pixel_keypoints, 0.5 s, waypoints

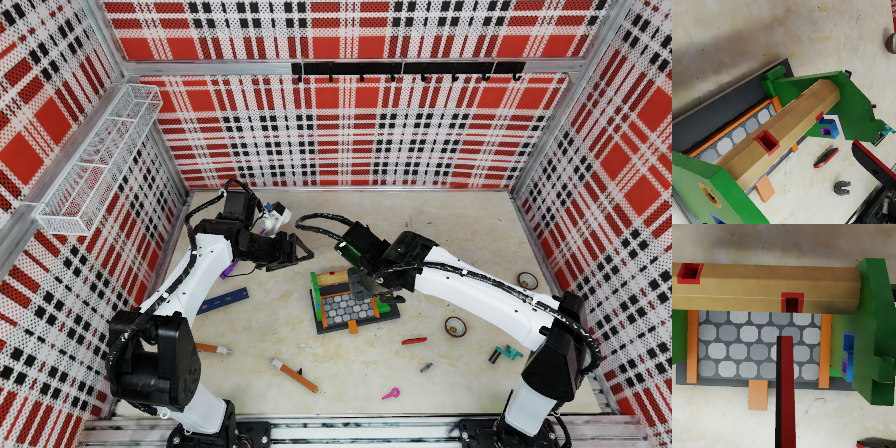R 70 134 784, -11 29 95, 97 -18 17, 7. L -82 78 818, 73 23 64, 68 -29 -68, 53. Camera 886, 0 -64 -77

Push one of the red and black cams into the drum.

R541590539525598537534595534 L420533501477542491457556498
